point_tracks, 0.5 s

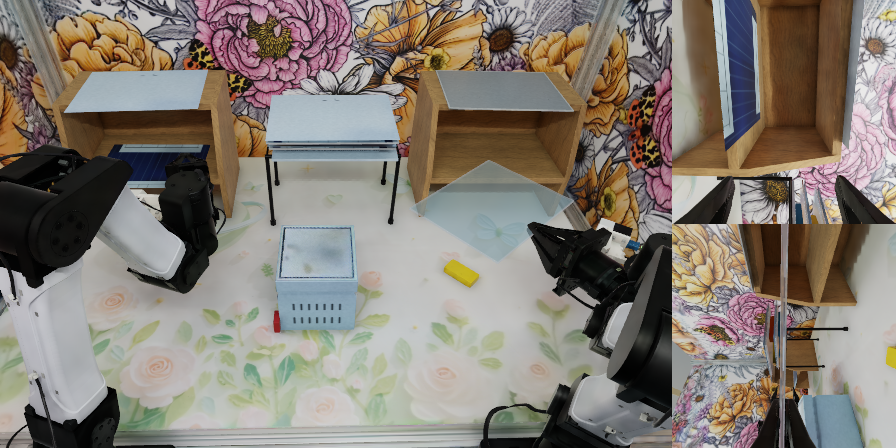R 312 10 725, -50 -56 66, -2 77 64, 3. L -263 -86 840, -30 -61 74, 3 -78 -63, 76. Camera 664, 2 -75 -66
0: (605.1, 280.1, 0.646)
1: (539.1, 224.9, 0.717)
2: (534.7, 236.2, 0.732)
10: (194.6, 216.1, 0.751)
11: (185.1, 153.1, 0.809)
12: (193.9, 198.1, 0.870)

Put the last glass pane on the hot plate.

0: (576.7, 275.0, 0.640)
1: (497.9, 230.0, 0.692)
2: (494.8, 239.7, 0.706)
10: (163.5, 232.9, 0.775)
11: (159.6, 169.2, 0.835)
12: (171.3, 215.6, 0.899)
